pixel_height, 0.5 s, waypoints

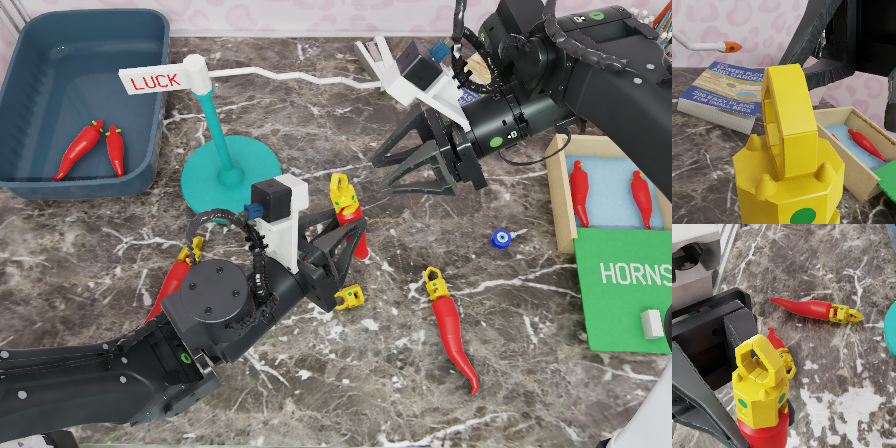R 55 479 311, -88 41 -23, -10 31 95, 38. L 13 528 274, 69 5 72, 69 -36 -63, 28. Camera 716, 0 89 46, 100 0 0

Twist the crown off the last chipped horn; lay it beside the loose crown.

R396190277518523503501 L326238207508474517472
